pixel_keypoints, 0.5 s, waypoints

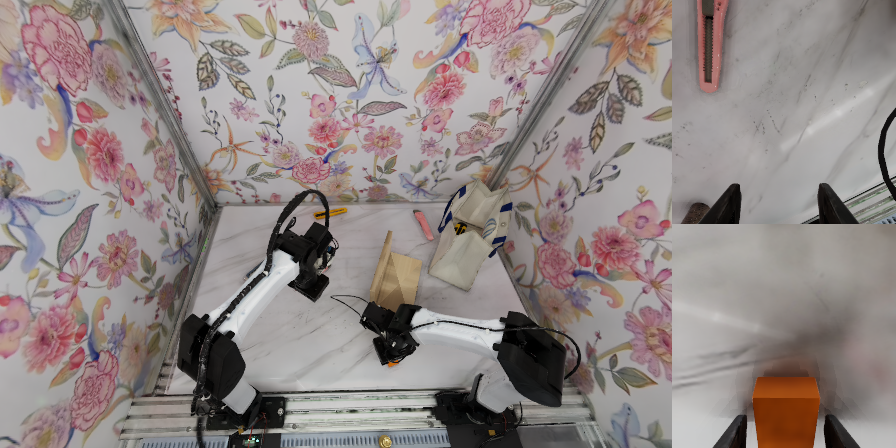R 157 381 829, 0 64 77, 94 -26 22, 49. L -71 187 790, 6 56 83, 83 43 -35, 49. Camera 899, 1 -63 -77

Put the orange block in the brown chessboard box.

R560673502547696506558689498 L468574499484608502466591497
